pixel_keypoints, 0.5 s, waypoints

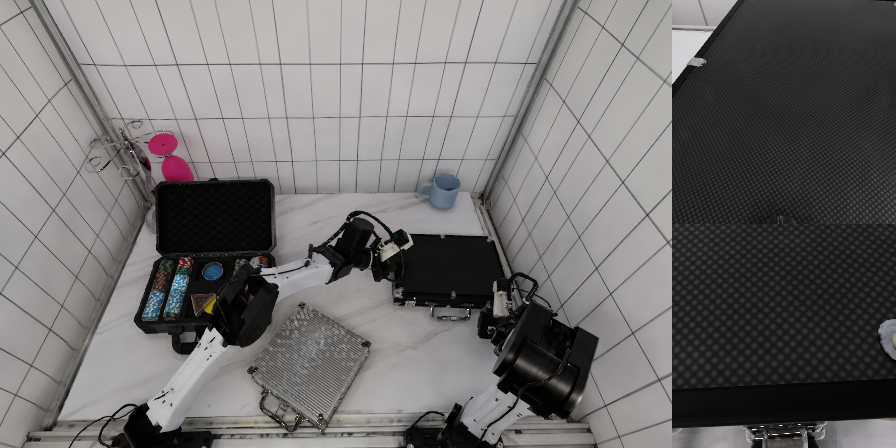R 401 237 936, 7 -9 99, 99 8 -6, 16. L 183 104 970, 89 14 43, 17 78 -61, 0. Camera 881, -1 -65 -76

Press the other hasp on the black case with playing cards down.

R675669471647639475665641474 L527560514564574517562564518
